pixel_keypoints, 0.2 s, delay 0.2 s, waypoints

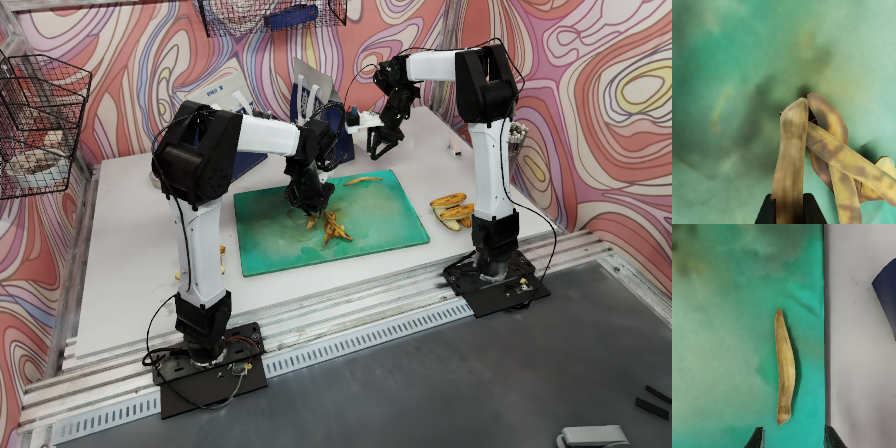R 99 -191 1111, -38 72 57, -22 -67 70, 33. L -50 -26 995, 12 55 83, 92 25 -30, 15. Camera 709, -1 -74 -67

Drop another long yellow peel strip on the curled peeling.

R558336505540405496532387501 L484436481496482490484480484
